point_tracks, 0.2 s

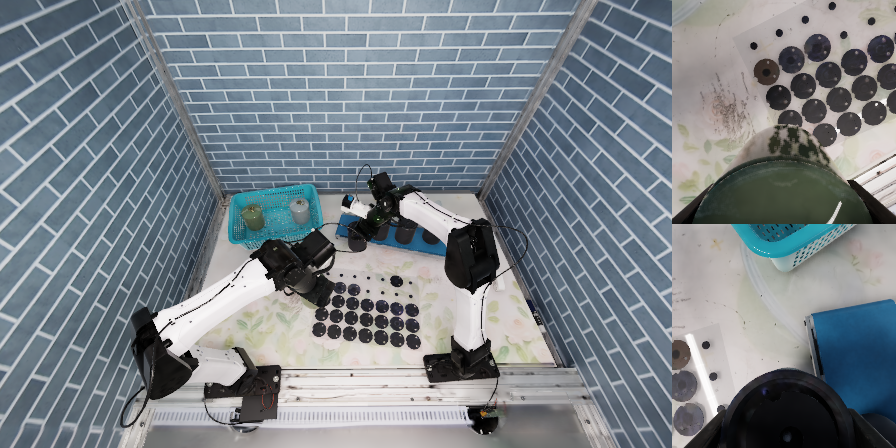R 77 19 941, -50 41 77, 39 -68 62, 69. L -62 172 739, 16 39 91, 85 41 -33, 78. Camera 883, -1 -63 -78
0: (379.9, 214.5, 0.849)
1: (353.7, 238.9, 0.913)
2: (362.6, 220.8, 0.968)
10: (300.5, 278.2, 0.630)
11: (328.1, 296.7, 0.723)
12: (298.3, 279.1, 0.755)

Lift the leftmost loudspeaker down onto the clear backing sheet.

0: (384.0, 219.6, 0.811)
1: (355.2, 240.3, 0.883)
2: (364.3, 223.8, 0.928)
10: (300.6, 278.3, 0.630)
11: (326.3, 295.7, 0.725)
12: (300.0, 280.1, 0.753)
